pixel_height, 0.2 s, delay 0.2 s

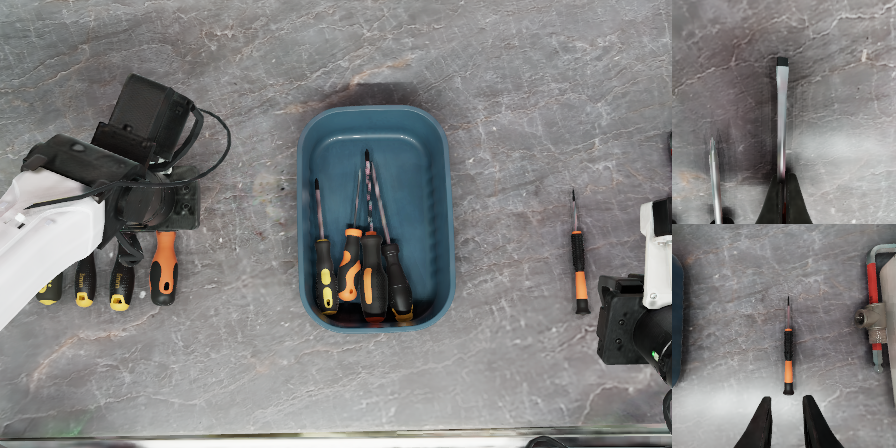R 277 661 43, -4 87 49, 100 4 1, 24. L -192 763 145, -2 99 13, 100 2 1, 4. Camera 777, 0 99 16, 100 0 0

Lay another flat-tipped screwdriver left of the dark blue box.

R621287116500500500501 L166200017502500499496
